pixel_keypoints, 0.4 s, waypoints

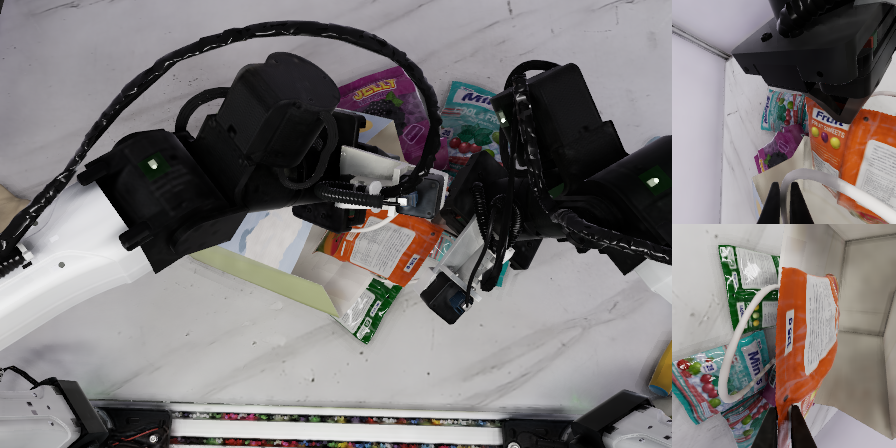R 115 -4 624, -45 10 89, -73 -61 -30, 10. L 49 -58 582, 70 -12 71, -12 95 28, 4. Camera 788, 0 -35 -94

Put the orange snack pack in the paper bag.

R663464545582502524567480523 L458420500548426499552395501
